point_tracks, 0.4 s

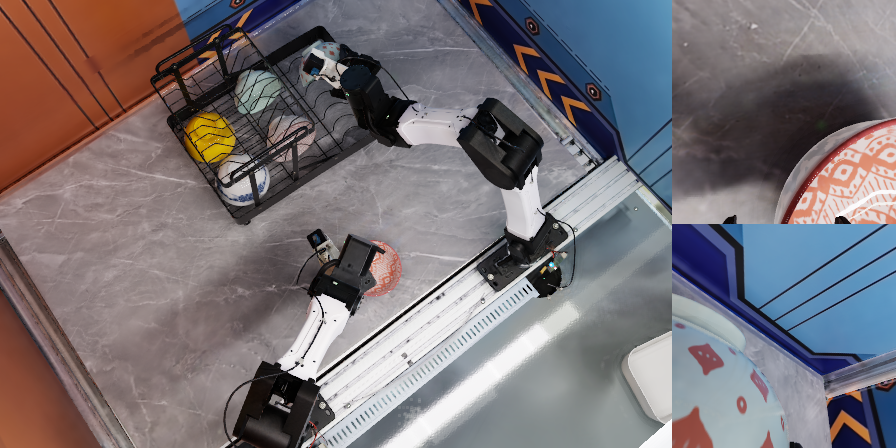R 15 -355 1428, -28 -80 54, 51 -60 -62, 7. L 25 108 1394, 8 -6 99, 83 -54 -10, 41. Camera 1426, 0 -28 -96
0: (360.8, 92.3, 1.364)
1: (340.1, 56.8, 1.437)
2: (347.0, 46.9, 1.420)
10: (344.2, 286.8, 1.275)
11: (361.2, 269.7, 1.391)
12: (336.0, 285.9, 1.397)

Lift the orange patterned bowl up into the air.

0: (340.0, 88.9, 1.407)
1: (325.9, 44.6, 1.460)
2: (331.5, 38.8, 1.446)
10: (344.7, 288.1, 1.283)
11: (355.6, 275.1, 1.401)
12: (341.7, 283.9, 1.404)
